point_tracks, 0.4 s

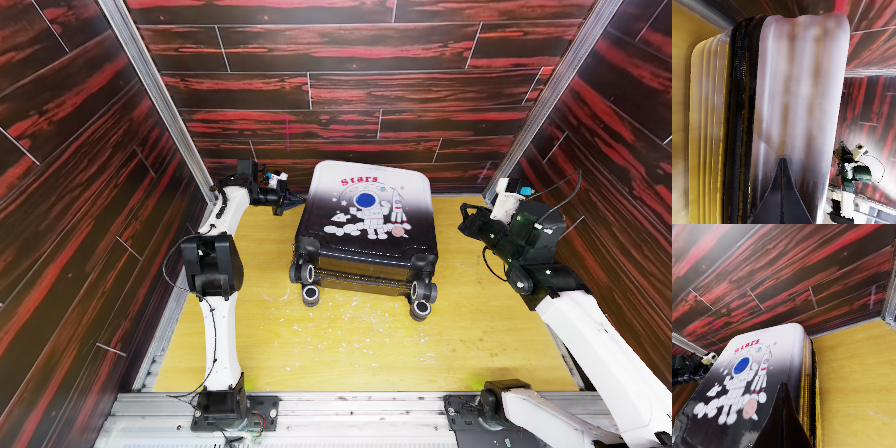R 313 -38 636, -20 -56 80, 89 25 39, 0. L -107 -76 842, 89 5 45, 38 -61 -69, 0. Camera 797, -1 -63 -78
0: (500.0, 238.4, 0.540)
1: (462.5, 207.1, 0.632)
2: (468.2, 209.4, 0.640)
10: (264.7, 196.8, 0.788)
11: (303.6, 198.3, 0.835)
12: (301.8, 202.5, 0.849)

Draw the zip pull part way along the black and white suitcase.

0: (551.4, 232.4, 0.522)
1: (501.9, 202.1, 0.613)
2: (505.8, 205.4, 0.623)
10: (290.1, 199.3, 0.811)
11: (328.0, 202.1, 0.843)
12: (326.2, 206.4, 0.857)
